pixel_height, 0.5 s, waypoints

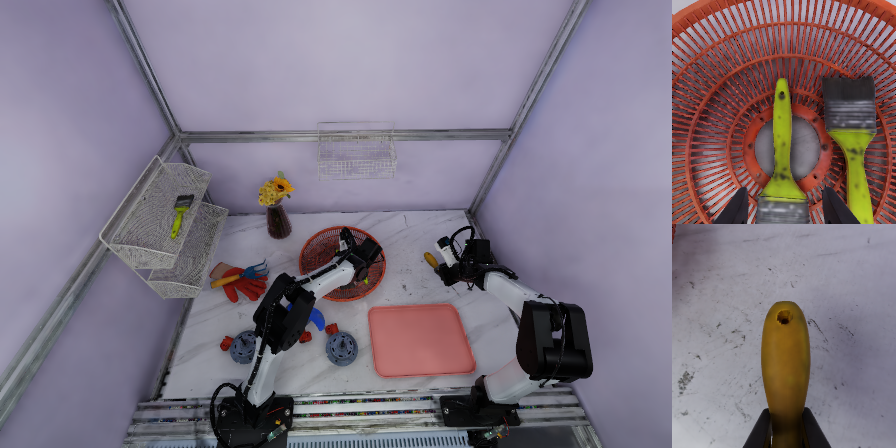R 361 827 513, -27 78 56, 90 1 43, 20. L 34 828 538, -15 77 62, 97 1 23, 45. Camera 906, 0 75 66, 100 0 0

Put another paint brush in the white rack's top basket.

R440270079500500500480 L343265026499500499494
